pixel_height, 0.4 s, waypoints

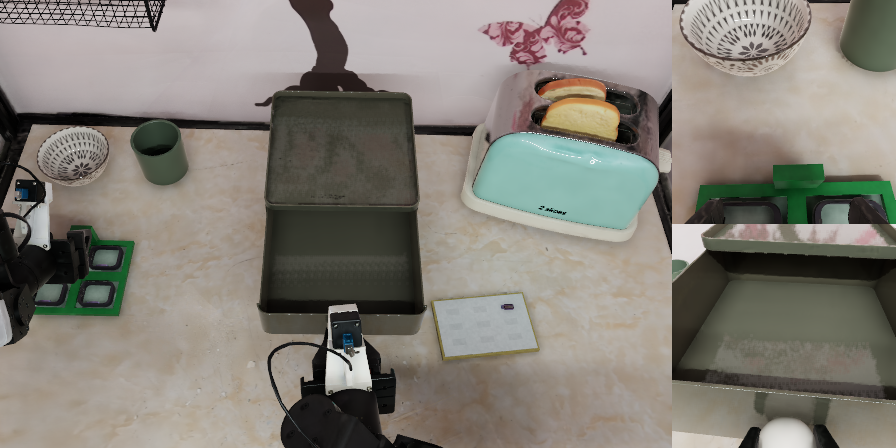R 18 688 279, -9 32 94, 99 -1 10, 28. L -393 799 481, 3 58 82, 100 -1 -4, 61. Camera 867, 1 84 54, 100 -2 0

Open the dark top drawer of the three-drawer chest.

R345354181499499500488 L067228076501498500501
